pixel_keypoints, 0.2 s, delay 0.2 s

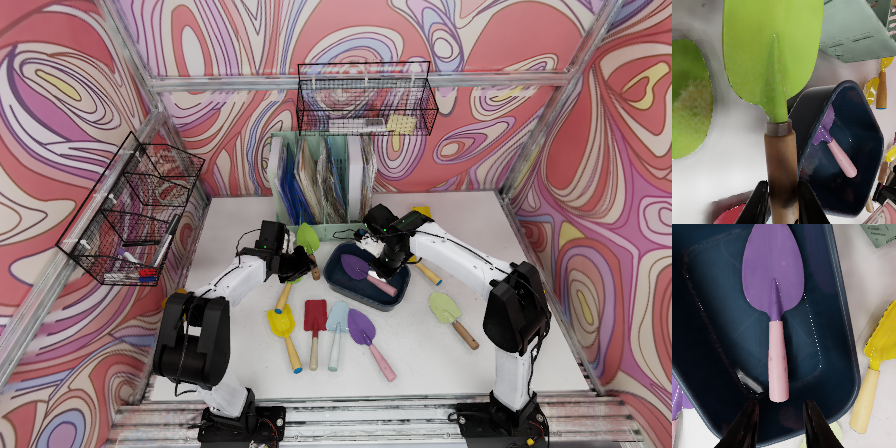R 136 127 870, -5 47 88, 68 -63 38, 32. L -74 123 903, 54 18 82, 75 -53 -39, 19. Camera 872, -2 -63 -78

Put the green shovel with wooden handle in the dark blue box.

R585564454565597458579578461 L447550447479552458473560452
